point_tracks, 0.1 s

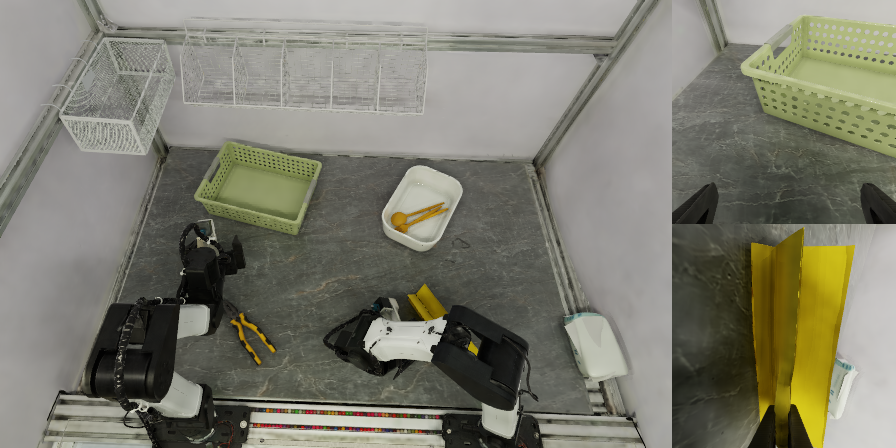R 209 248 911, 69 -10 72, 47 -69 -55, 8. L -295 46 980, -16 -58 80, 99 -11 12, 91. Camera 944, 2 -53 -85
0: (397.2, 350.0, 0.825)
1: (423.8, 336.0, 0.919)
2: (431.2, 329.2, 0.904)
10: (211.4, 276.2, 0.884)
11: (238.8, 240.2, 0.987)
12: (192.4, 245.5, 0.974)

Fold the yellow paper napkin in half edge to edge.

0: (393.0, 351.6, 0.829)
1: (419.5, 334.9, 0.923)
2: (424.7, 330.2, 0.912)
10: (211.4, 276.1, 0.884)
11: (238.8, 240.1, 0.987)
12: (192.3, 245.4, 0.974)
